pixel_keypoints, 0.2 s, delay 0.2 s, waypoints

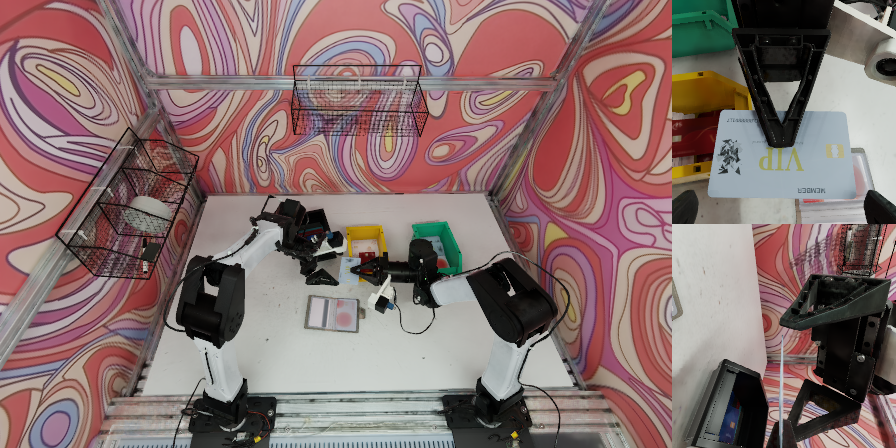R 52 128 855, -99 -2 13, -9 -66 -74, 0. L 0 118 853, 80 46 38, -12 75 -65, 91. Camera 878, 0 -64 -77

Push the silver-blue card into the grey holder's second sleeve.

R563572499519573504519565497 L465538500500594498504539503
